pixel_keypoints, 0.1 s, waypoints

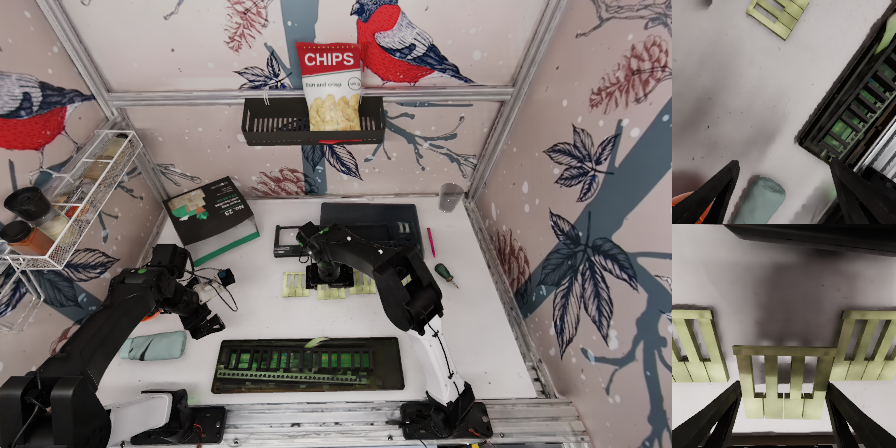R -15 183 944, 3 59 81, 100 -4 -1, 80. L -311 224 807, 28 47 84, 59 61 -53, 89. Camera 874, 0 -65 -76

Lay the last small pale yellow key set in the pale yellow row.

R492556512477584512508582516 L345613500387660497369608502
